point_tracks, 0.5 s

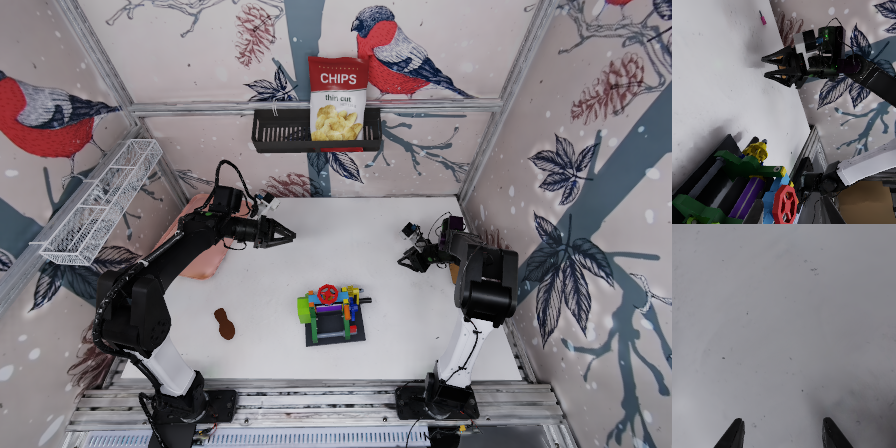R 227 114 972, -63 20 75, 60 -49 63, 39. L -128 37 803, 93 18 32, 36 -31 -88, 31. Camera 881, -1 -64 -77
0: (436.1, 253.8, 0.881)
1: (400.1, 263.4, 0.953)
2: (408.1, 253.5, 0.990)
10: (244.4, 229.9, 0.764)
11: (291.6, 234.8, 0.780)
12: (287.5, 239.9, 0.825)

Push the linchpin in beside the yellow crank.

0: (462.9, 256.0, 0.913)
1: (434.6, 245.6, 1.023)
2: (450.2, 242.2, 1.031)
10: (244.4, 230.0, 0.764)
11: (291.6, 234.9, 0.781)
12: (287.5, 239.9, 0.825)
